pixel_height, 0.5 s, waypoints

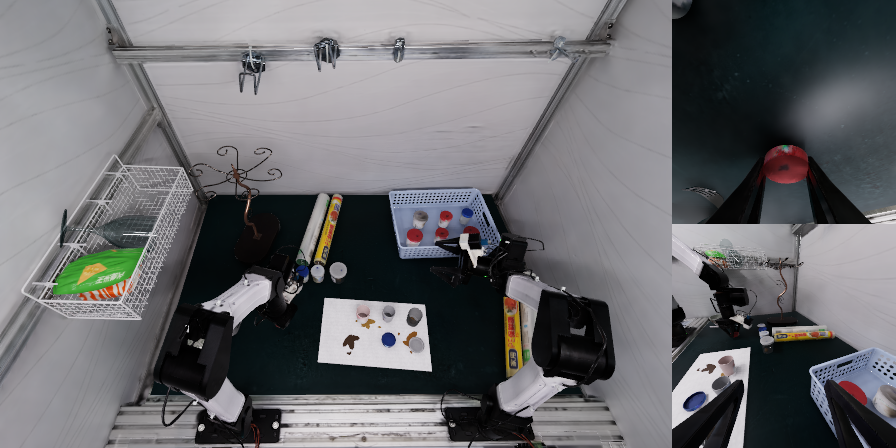R 278 734 462, -94 8 33, 33 0 94, 82. L -168 884 344, 1 100 2, 86 0 -51, 42. Camera 905, -1 78 62, 100 1 0

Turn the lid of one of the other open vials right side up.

R438257170499500500501 L280321019498500501493
